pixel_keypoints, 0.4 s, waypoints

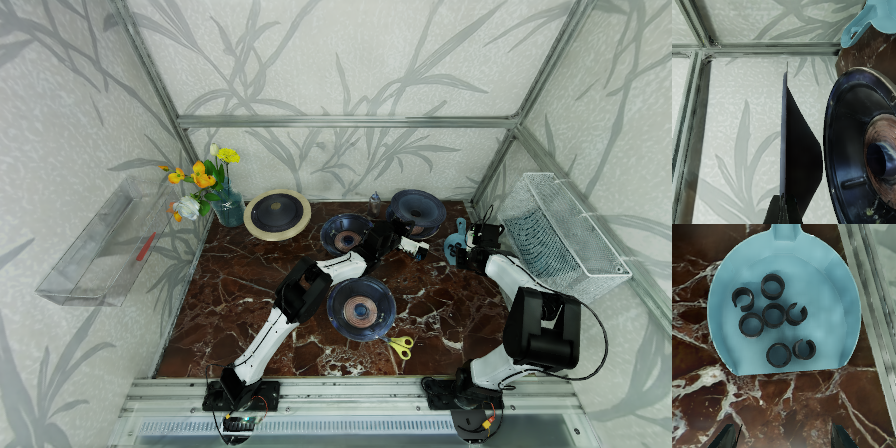R 451 123 933, 24 14 96, 96 8 -25, 54. L 258 1 936, 75 -45 49, -7 68 73, 2. Camera 890, 0 -64 -77

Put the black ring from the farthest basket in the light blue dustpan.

R639558503617559503643563502 L552530547573507539574503547
